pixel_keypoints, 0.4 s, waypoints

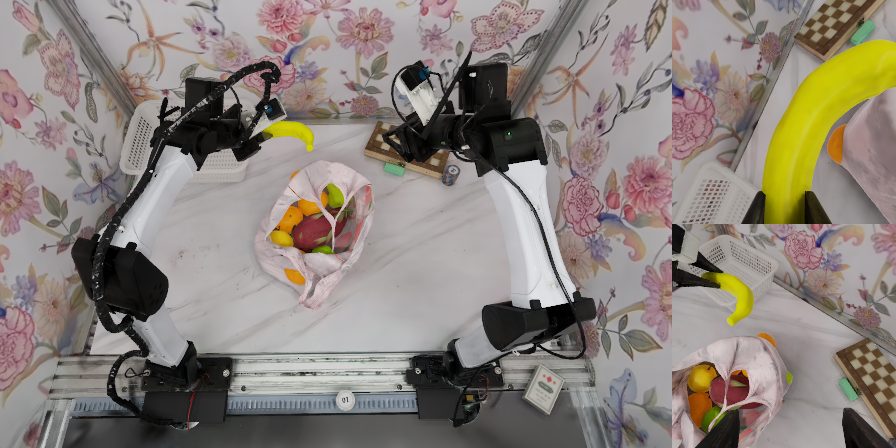R 120 -177 702, -57 -25 79, 73 -59 34, 62. L -160 -207 843, 48 -25 84, 42 91 3, 25. Camera 931, -1 -46 -89

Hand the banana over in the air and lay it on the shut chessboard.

R590347496525373491549340497 L407371446450371449442346447
